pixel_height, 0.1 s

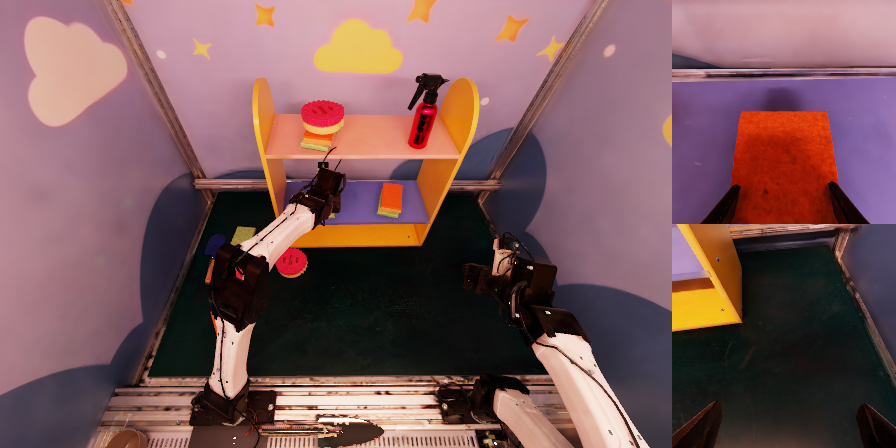R 406 623 345, 11 62 78, 99 0 -14, 97. L -33 612 604, 1 62 79, 100 0 -1, 55. Camera 799, 1 78 63, 100 -1 0

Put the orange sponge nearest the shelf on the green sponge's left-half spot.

R484271176500500500501 L325198187500500500467
